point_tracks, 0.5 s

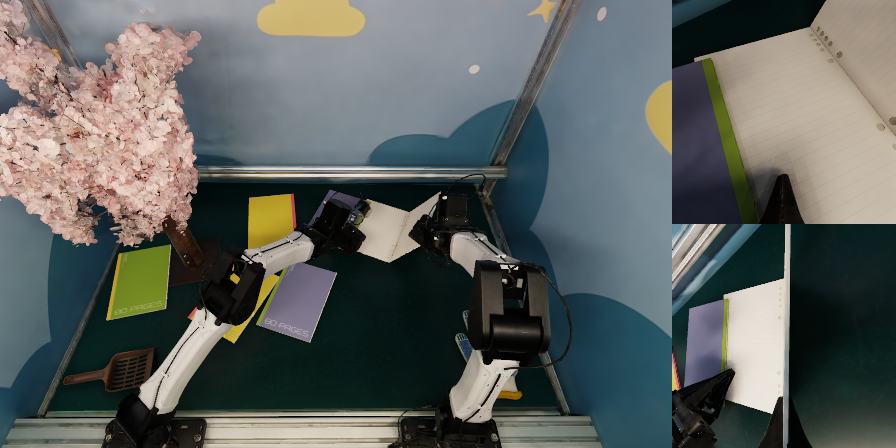R 228 28 985, -17 -3 98, 79 59 16, 2. L 72 35 1093, 58 -1 82, 68 56 -48, 0. Camera 885, 1 -63 -78
0: (439.9, 237.2, 0.867)
1: (416.8, 231.8, 0.983)
2: (422.8, 236.5, 0.987)
10: (337.0, 237.0, 0.995)
11: (362.2, 237.5, 1.088)
12: (357.5, 233.7, 1.098)

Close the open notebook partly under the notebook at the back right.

0: (441.8, 234.6, 0.862)
1: (419.5, 227.6, 0.979)
2: (425.0, 231.9, 0.982)
10: (337.6, 233.4, 0.987)
11: (363.3, 233.1, 1.080)
12: (358.5, 229.3, 1.089)
